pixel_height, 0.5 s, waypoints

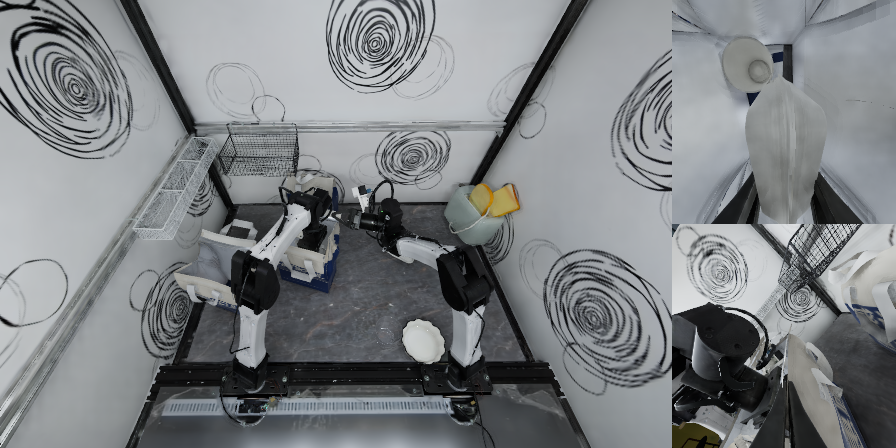R -3 625 561, -97 -2 23, 14 75 64, 3. L -76 725 492, 2 100 6, 36 -6 93, 41. Camera 900, 0 77 64, 100 0 0

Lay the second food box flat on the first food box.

R335215280501500499497 L308231280532495488494
